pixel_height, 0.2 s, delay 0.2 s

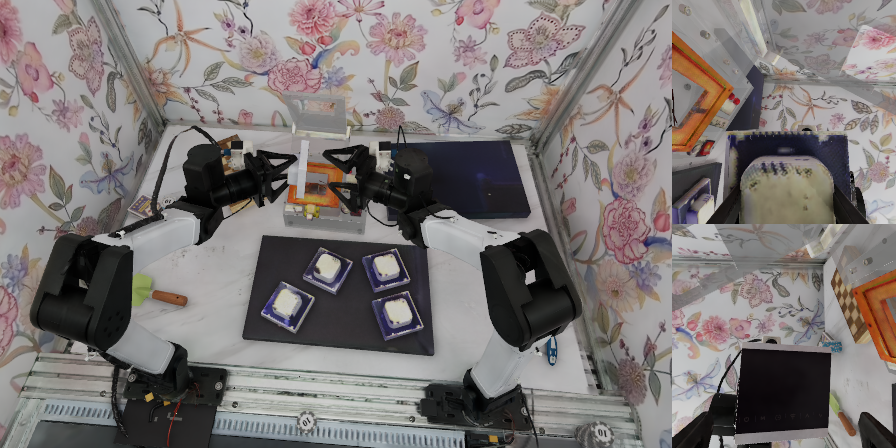R -4 628 546, -86 11 50, 11 99 -4, 93. L -94 633 556, 83 15 53, 12 -99 9, 53. Camera 865, 0 83 55, 100 -1 0

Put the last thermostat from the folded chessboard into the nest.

R325165249502501510501 L295164249508499487483
